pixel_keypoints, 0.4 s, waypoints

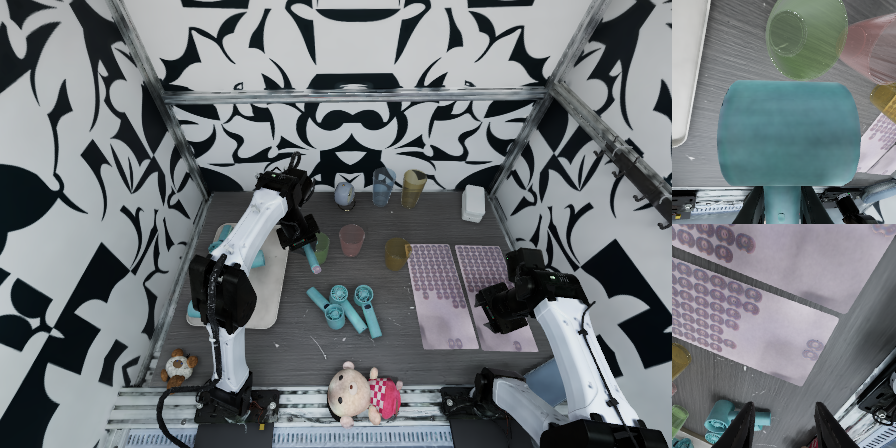R 370 226 760, -9 45 89, 32 86 -40, 40. L -77 69 831, 24 62 74, 90 -43 6, 22. Camera 887, 0 -62 -78

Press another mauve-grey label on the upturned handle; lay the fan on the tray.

R690630547658631540670670527 L442482533458514544447518546
